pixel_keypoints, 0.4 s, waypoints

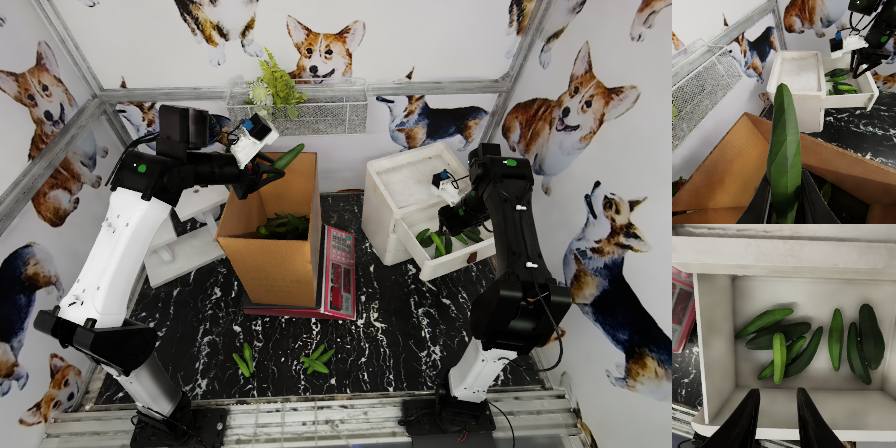R 277 12 769, -12 41 90, 91 -32 26, 32. L -125 -111 640, 74 -11 67, 48 78 -40, 23. Camera 854, -1 -65 -76

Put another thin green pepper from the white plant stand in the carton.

R634478515601513516620502515 L380418498444435494432403507
